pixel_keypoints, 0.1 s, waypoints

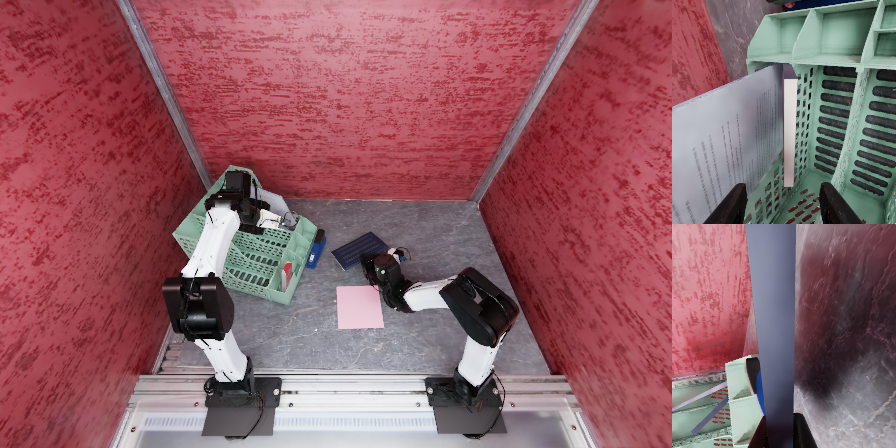R 98 122 963, -39 -38 84, 28 82 50, 10. L -234 -13 882, 15 13 98, -24 97 -9, 45. Camera 894, 1 -64 -77

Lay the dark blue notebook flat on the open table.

R544579519526551523527558516 L414487514427513511432480513
